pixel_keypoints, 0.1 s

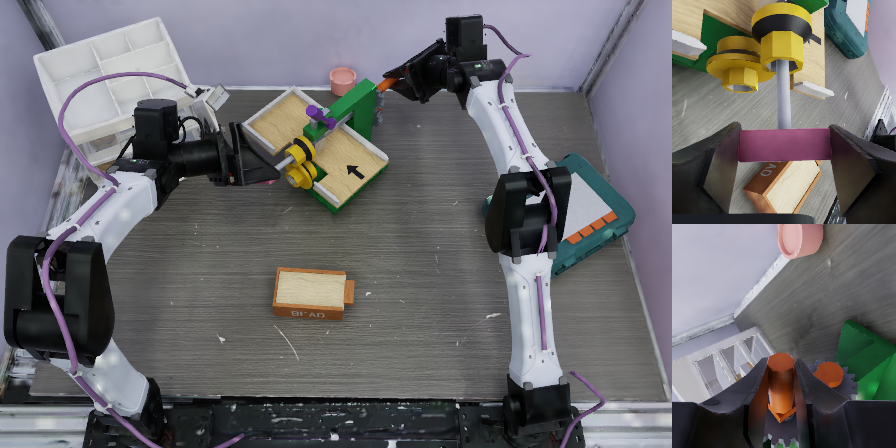R 113 -284 1088, -46 -29 84, 43 76 49, 18. L -124 -92 957, 83 -19 52, 54 8 -84, 64. Camera 980, 0 -49 -87

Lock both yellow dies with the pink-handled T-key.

R594290500555275503560291497 L367437487442426508419414488
